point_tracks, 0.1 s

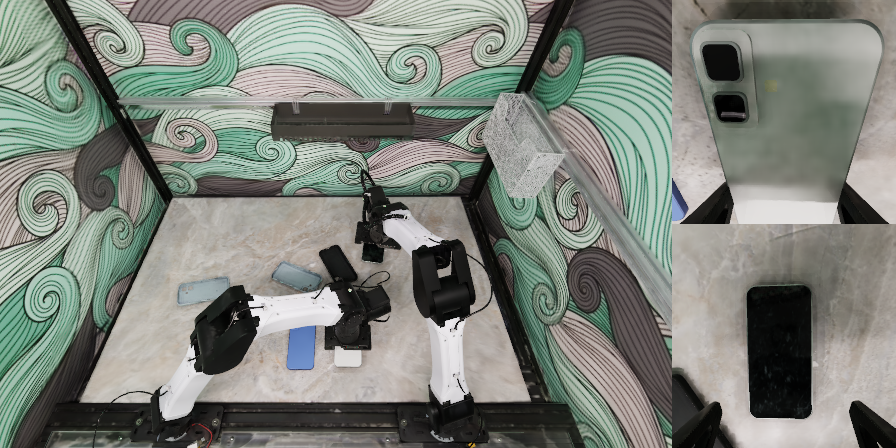R 129 53 1020, 4 29 96, 99 14 -9, 92. L 31 318 855, 5 65 76, 100 -1 -5, 71. Camera 885, 0 -65 -76
0: (380.6, 230.5, 0.905)
1: (359.5, 238.3, 1.024)
2: (395.2, 243.5, 1.015)
10: (347.1, 326.7, 0.763)
11: (365.4, 345.5, 0.853)
12: (330.7, 345.3, 0.857)

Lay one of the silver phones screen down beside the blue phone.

0: (380.6, 230.5, 0.905)
1: (359.4, 238.2, 1.025)
2: (395.4, 243.5, 1.015)
10: (342.6, 331.4, 0.776)
11: (354.1, 351.2, 0.866)
12: (324.5, 350.5, 0.863)
